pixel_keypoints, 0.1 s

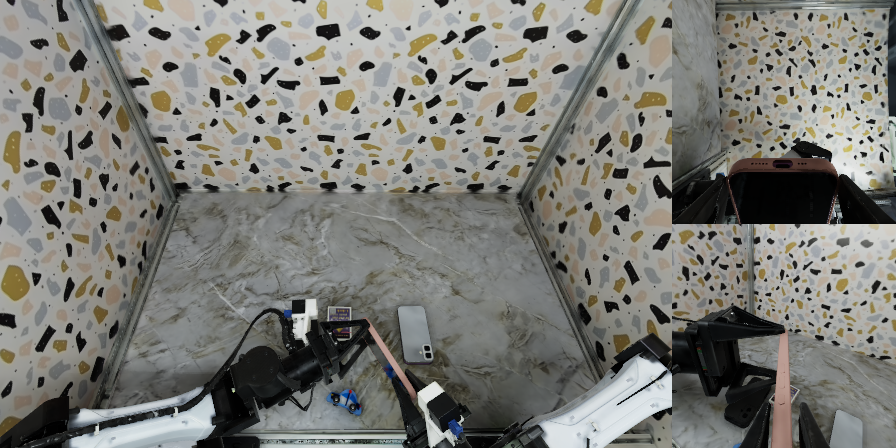R 107 249 588, -49 -66 58, 87 -42 25, 21. L 43 198 660, 88 -40 27, -4 -62 -78, 74. Camera 889, 1 -65 -76

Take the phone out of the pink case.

R619850493557744491581722493 L463717500524652507524679494
